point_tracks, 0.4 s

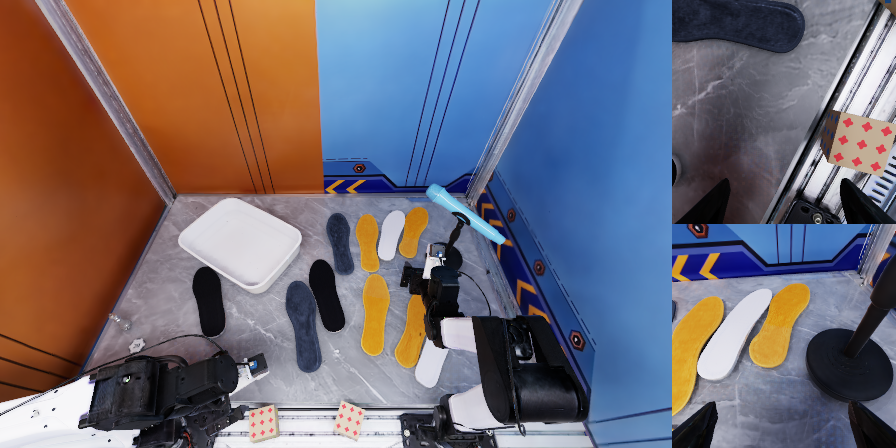R 252 123 824, 8 -42 90, 100 7 -6, 92. L -208 344 603, 28 41 87, 43 75 -50, 83. Camera 788, -1 -65 -76
0: (433.2, 294.0, 0.716)
1: (404.3, 265.4, 0.827)
2: (443.7, 268.7, 0.821)
10: (196.7, 393.4, 0.499)
11: (243.4, 414.3, 0.577)
12: (230.9, 363.4, 0.628)

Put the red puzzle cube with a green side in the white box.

10: (204.3, 410.3, 0.480)
11: (245.9, 440.1, 0.547)
12: (238.1, 383.3, 0.607)
